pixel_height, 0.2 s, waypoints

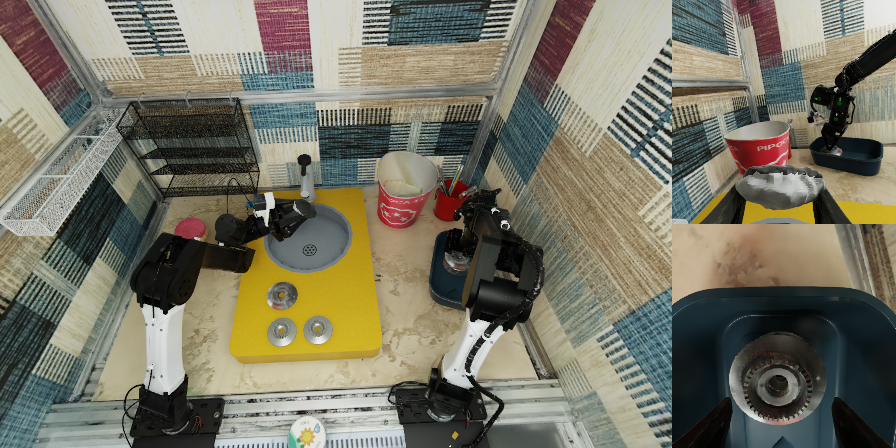R 357 782 537, 12 96 26, 94 -3 -33, 71. L -106 616 568, 94 -26 23, 28 16 -95, 45. Camera 853, -2 77 64, 100 2 0

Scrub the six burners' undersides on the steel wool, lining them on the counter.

R462256057500497502500 L302210237500499500495
